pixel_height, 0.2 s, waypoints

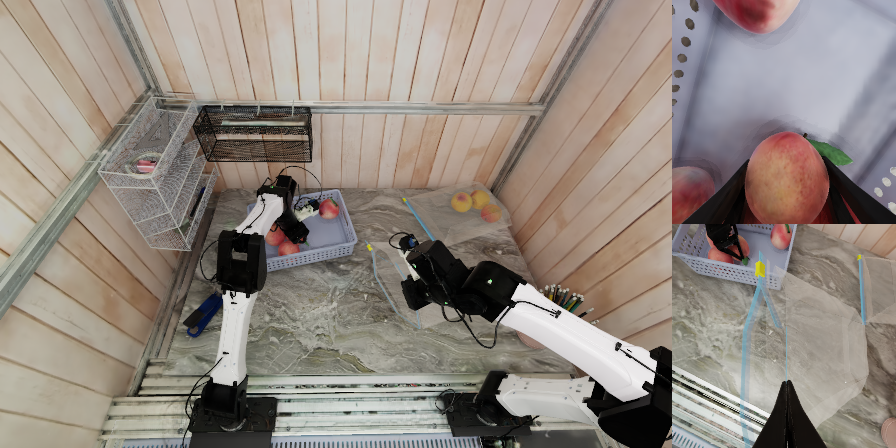R 181 652 352, -21 82 53, 90 -4 43, 1. L -128 840 643, 19 96 20, 64 4 -77, 69. Camera 882, 1 77 63, 100 -1 0

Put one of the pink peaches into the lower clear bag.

R405282235499499503499 L297235038498500501493
